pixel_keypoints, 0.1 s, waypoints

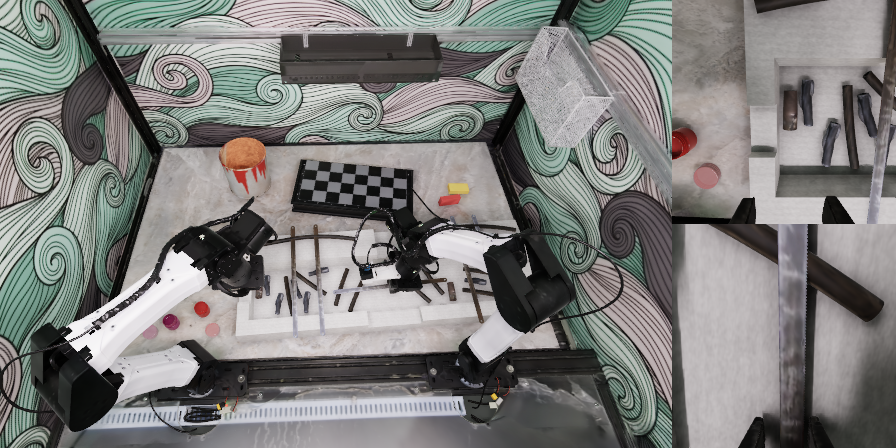R 145 159 966, -25 58 78, -13 -81 57, 23. L -198 122 830, -3 29 96, 100 -6 5, 36. Camera 918, 1 -55 -83

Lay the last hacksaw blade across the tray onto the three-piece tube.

R574557500557597506555586494 L399568500423581499400583500
